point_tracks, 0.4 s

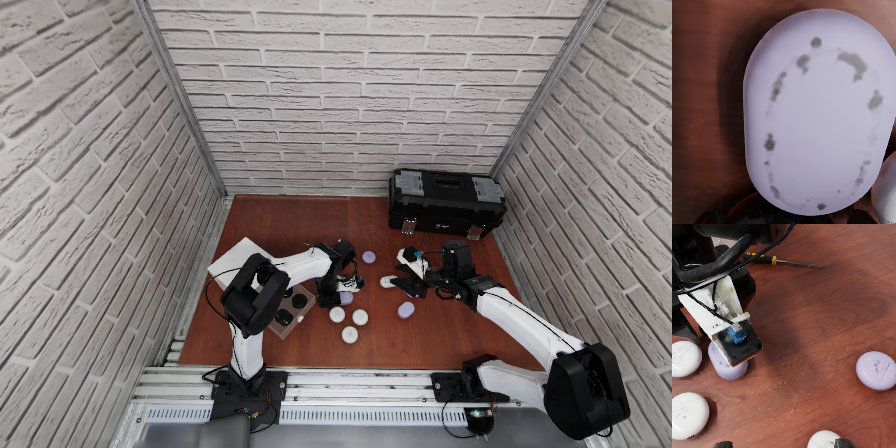R 182 152 807, -79 4 61, 41 -70 59, 43. L -28 247 905, -2 64 77, 17 76 -62, 57. Camera 877, 2 -63 -78
0: (437.8, 278.0, 0.734)
1: (393.8, 283.6, 0.788)
2: (399.7, 266.5, 0.825)
10: (327.5, 280.5, 0.812)
11: (329.5, 308.5, 0.881)
12: (326.0, 287.0, 0.929)

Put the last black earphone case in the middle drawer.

0: (437.7, 278.1, 0.734)
1: (393.7, 283.7, 0.788)
2: (399.7, 266.6, 0.825)
10: (327.4, 280.6, 0.812)
11: (328.4, 302.6, 0.894)
12: (326.8, 292.4, 0.916)
